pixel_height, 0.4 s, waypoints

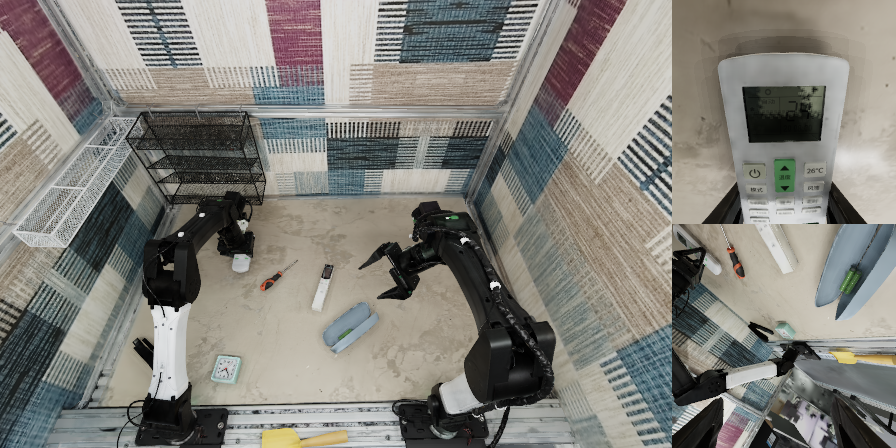R 80 652 366, -74 67 -7, 53 52 -68, 76. L -318 867 587, 0 100 8, 100 -1 2, 54. Camera 890, -1 77 64, 100 1 0

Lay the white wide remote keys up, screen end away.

R374281238500500500501 L243256015499500500488
